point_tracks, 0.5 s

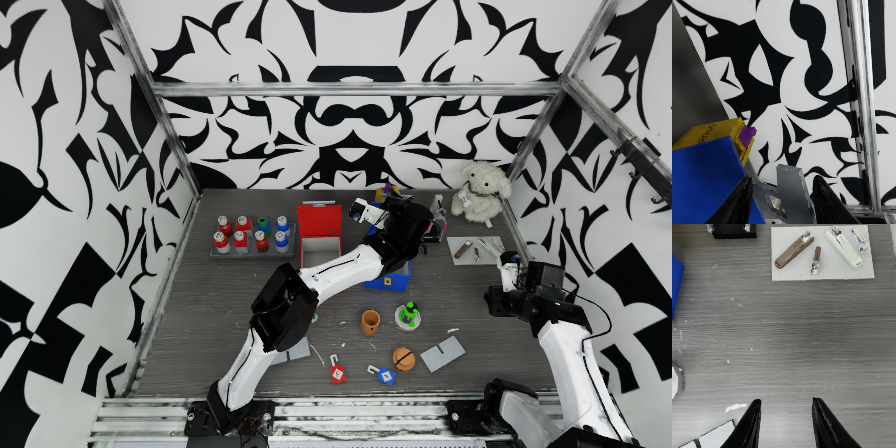R 407 186 833, -1 7 100, 100 1 1, 35. L 139 -65 871, -8 -65 75, 29 -74 -61, 42. Camera 892, 1 -63 -78
0: (522.4, 304.7, 0.713)
1: (484.3, 296.5, 0.832)
2: (505.7, 296.5, 0.833)
10: (398.0, 229.8, 0.780)
11: (392.5, 190.5, 0.852)
12: (383.5, 208.8, 0.890)

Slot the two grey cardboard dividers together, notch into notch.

0: (522.5, 304.8, 0.713)
1: (484.4, 296.5, 0.832)
2: (505.7, 296.5, 0.833)
10: (399.0, 235.8, 0.752)
11: (393.3, 194.9, 0.823)
12: (383.9, 213.6, 0.861)
